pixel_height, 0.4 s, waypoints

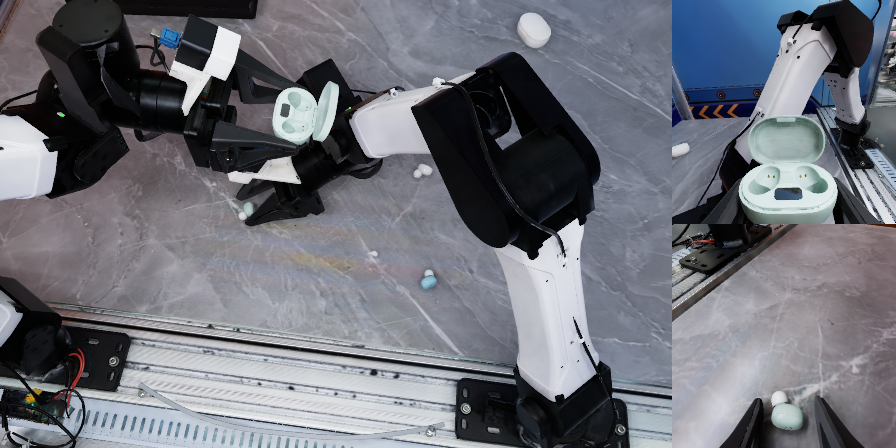R -115 688 347, -81 51 -29, -34 0 94, 37. L -45 456 326, 99 3 -13, -14 4 -99, 59. Camera 701, 0 91 42, 100 0 0

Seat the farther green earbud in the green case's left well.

R253207011500500500477 L289120245500500500488
